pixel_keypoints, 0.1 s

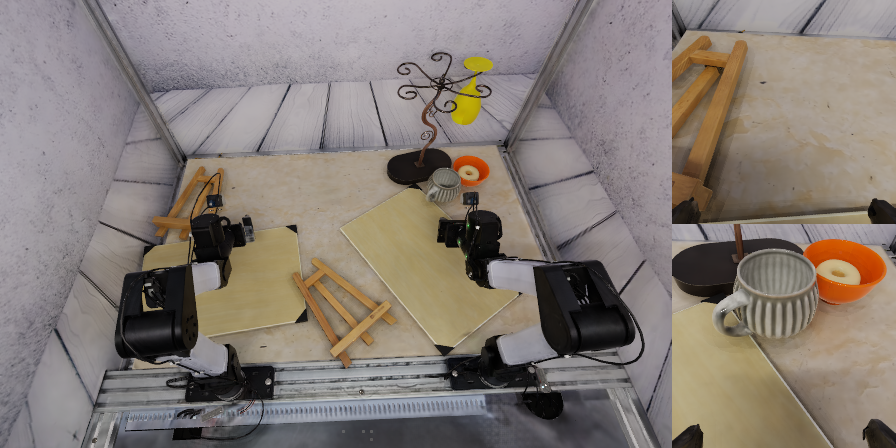R 338 -9 959, 5 -46 89, 100 -1 -6, 89. L -294 -8 965, -7 -49 87, 99 -11 1, 90. Camera 891, -2 -55 -83

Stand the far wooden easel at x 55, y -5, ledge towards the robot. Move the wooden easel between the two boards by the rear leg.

R626536473593510480631505483 L384518505408480506374494507
